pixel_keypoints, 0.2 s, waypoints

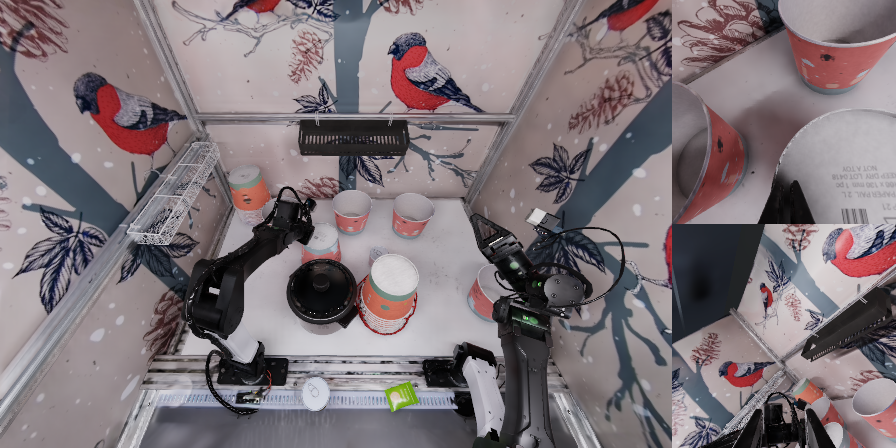R 313 -9 551, -51 -82 26, 44 1 90, 27. L -104 16 912, 30 -6 95, 86 46 -24, 4. Camera 849, 0 -66 -75

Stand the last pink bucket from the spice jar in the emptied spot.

R677563500640493500639494500 L456507484474503487470500484
